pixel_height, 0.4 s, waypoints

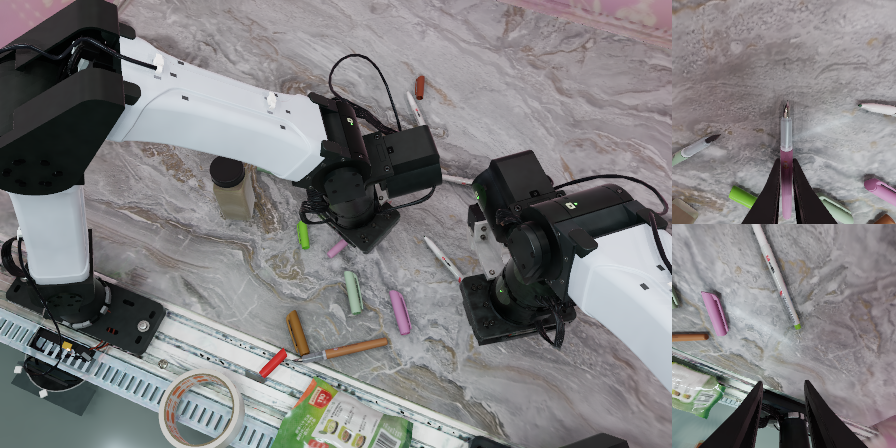R 183 621 175, 0 100 -1, 98 0 20, 41. L 32 679 325, 13 98 17, 71 3 -70, 10. Camera 703, 0 90 44, 100 0 0

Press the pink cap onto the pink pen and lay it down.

R491318086503502499499 L356199103461482446490
